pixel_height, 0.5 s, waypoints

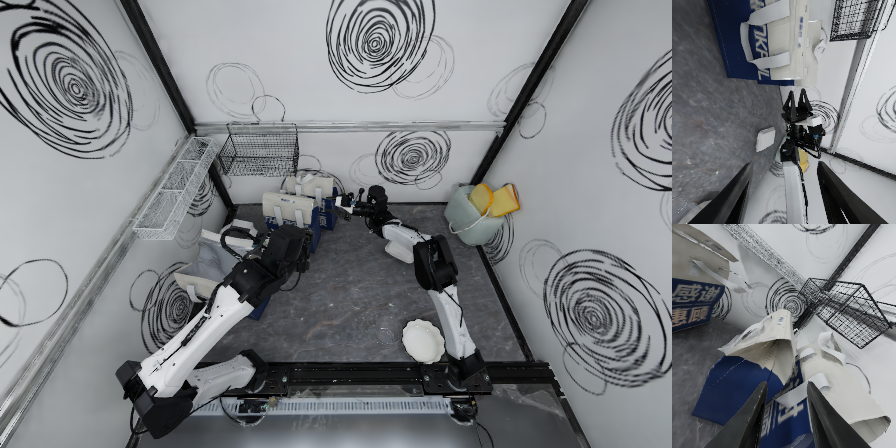R -28 665 653, -98 1 20, 16 -57 81, 41. L -85 570 416, 23 51 83, 14 -86 49, 63. Camera 900, 0 77 64, 100 0 0

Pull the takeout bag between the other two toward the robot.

R312202237501497499499 L306241329500500500499
